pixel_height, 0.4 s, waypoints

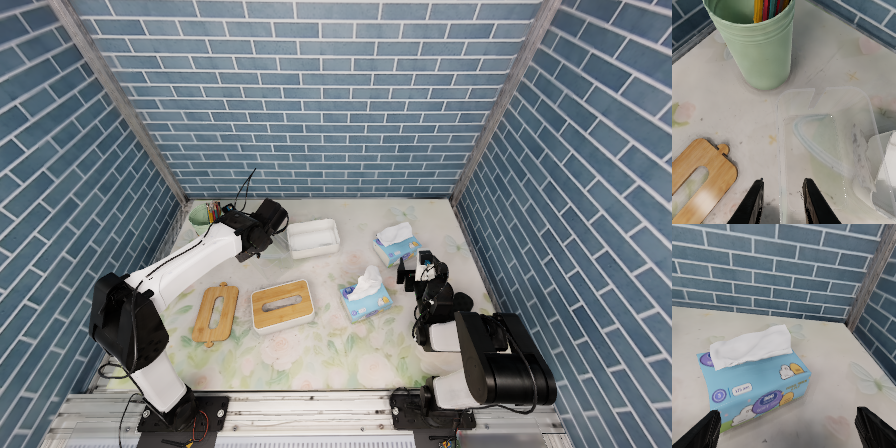R 257 683 424, 5 17 98, 99 -15 -2, 92. L -259 629 447, -43 76 49, 75 -1 67, 30. Camera 797, 1 77 64, 100 -1 0

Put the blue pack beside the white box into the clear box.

R418261114 L274251173519556502518
